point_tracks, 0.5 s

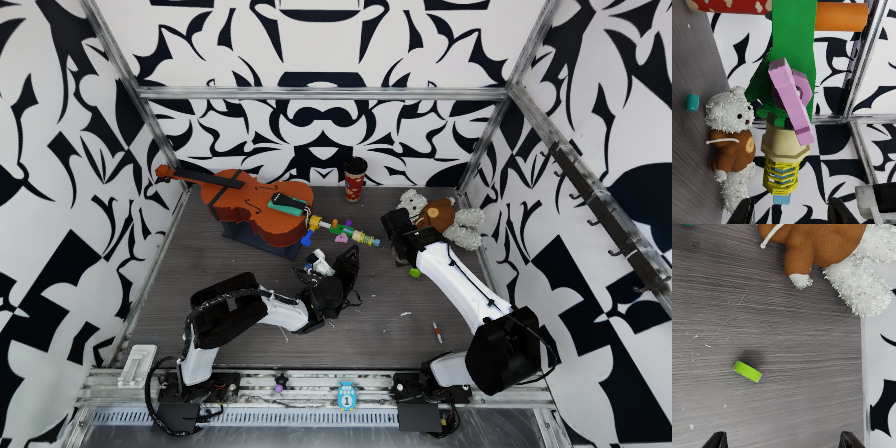R 232 78 846, 40 9 91, 89 -29 -36, 53. L 53 83 856, 38 -73 57, 4 -60 -80, 35. Camera 897, 1 -61 -79
0: (410.0, 250.9, 0.737)
1: (404.8, 254.5, 0.859)
2: (429.9, 248.0, 0.833)
10: (338.6, 287.8, 0.787)
11: (355.2, 247.4, 0.834)
12: (353.5, 257.4, 0.877)

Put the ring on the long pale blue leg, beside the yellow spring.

0: (406.1, 270.0, 0.755)
1: (402.0, 255.2, 0.877)
2: (427.3, 260.5, 0.848)
10: (338.6, 287.8, 0.787)
11: (355.2, 247.4, 0.834)
12: (353.5, 257.4, 0.878)
